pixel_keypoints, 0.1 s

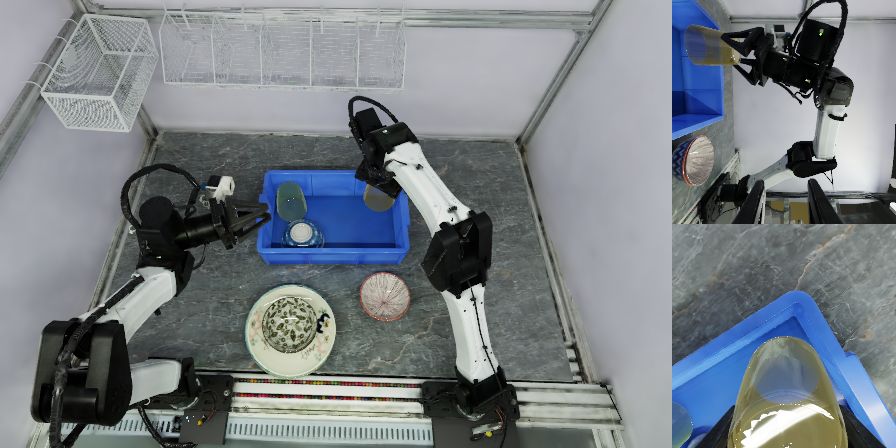R 114 -101 962, 14 17 97, 85 49 -21, 64. L -147 -21 779, 95 -27 16, 0 -50 -86, 28. Camera 930, 1 -50 -86

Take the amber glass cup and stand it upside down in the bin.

R541418532535438523550450531 L367509500425474497429495503
